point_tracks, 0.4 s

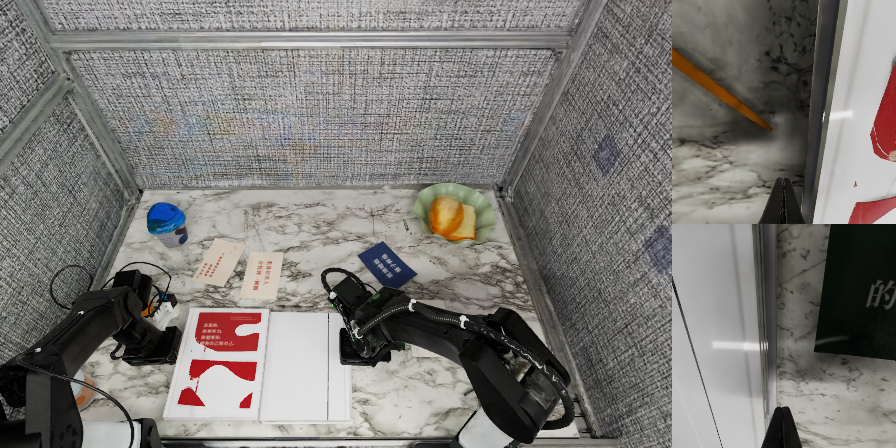R 45 297 856, -16 63 76, 99 9 13, 0. L -358 294 851, 17 63 76, 99 -11 -13, 0. Camera 888, 0 -64 -77
0: (369.0, 337.5, 0.765)
1: (352.1, 359.8, 0.855)
2: (361.1, 360.3, 0.858)
10: (141.2, 336.3, 0.760)
11: (175.7, 358.8, 0.850)
12: (167.1, 359.5, 0.853)

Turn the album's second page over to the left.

0: (363.5, 338.7, 0.774)
1: (347.6, 361.1, 0.863)
2: (356.5, 361.4, 0.866)
10: (145.6, 336.4, 0.764)
11: (179.3, 359.2, 0.853)
12: (170.8, 359.9, 0.856)
